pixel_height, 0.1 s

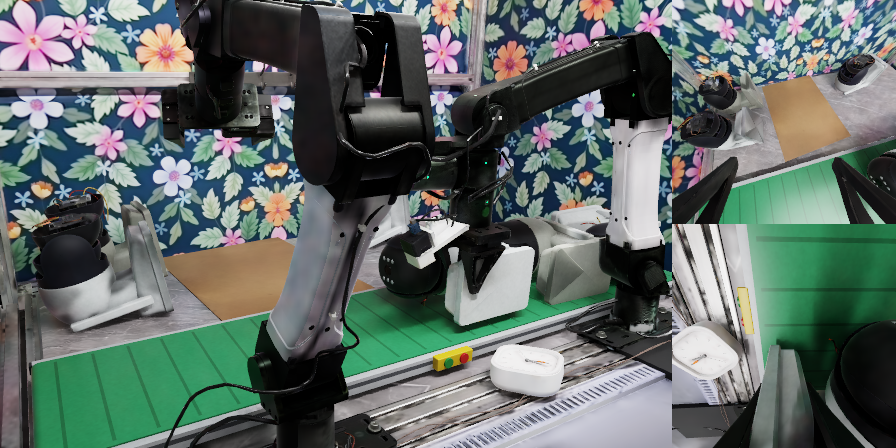R 195 300 765, -1 100 2, -49 -2 87, 39. L -170 96 802, -20 58 79, 97 0 24, 96. Camera 411, 0 27 96, 100 -1 0

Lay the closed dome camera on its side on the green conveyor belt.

R466284102501500501461 L219137315500500500501
